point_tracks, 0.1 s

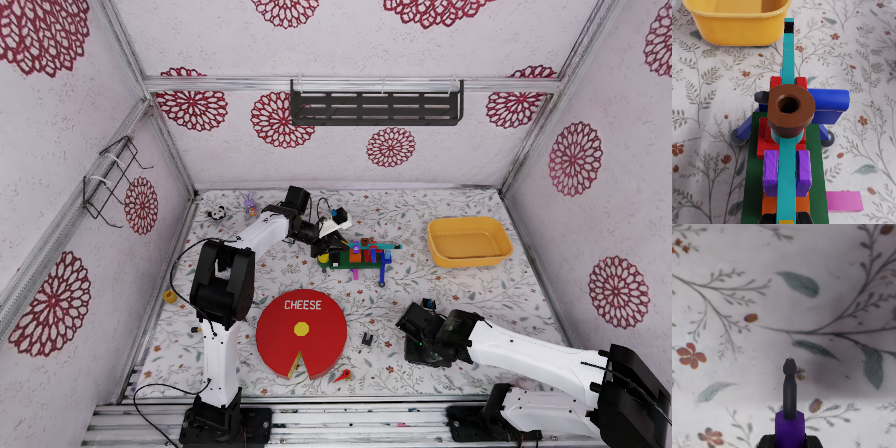R 202 319 818, -6 47 88, 99 17 -2, 12. L 23 62 927, 85 33 40, 2 74 -67, 7. Camera 885, 0 -64 -77
0: (433.7, 346.5, 0.712)
1: (411.7, 352.2, 0.818)
2: (424.5, 354.5, 0.818)
10: (305.9, 232.4, 0.879)
11: (344.3, 250.1, 0.918)
12: (343.9, 242.5, 0.936)

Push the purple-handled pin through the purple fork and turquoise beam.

0: (421.6, 313.5, 0.730)
1: (392.8, 324.8, 0.827)
2: (400.1, 326.6, 0.831)
10: (306.2, 230.5, 0.874)
11: (343.7, 248.4, 0.919)
12: (343.4, 242.8, 0.932)
